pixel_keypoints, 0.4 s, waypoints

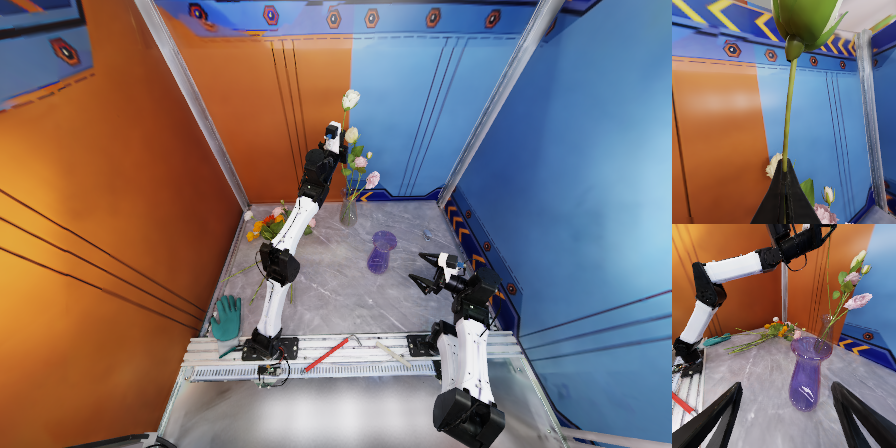R 277 141 694, -83 -41 38, 56 -65 52, 93. L 24 -314 714, 41 -89 20, 91 38 -16, 2. Camera 878, -1 -64 -77

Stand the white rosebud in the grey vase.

R618589500 L500438666513408691510406689
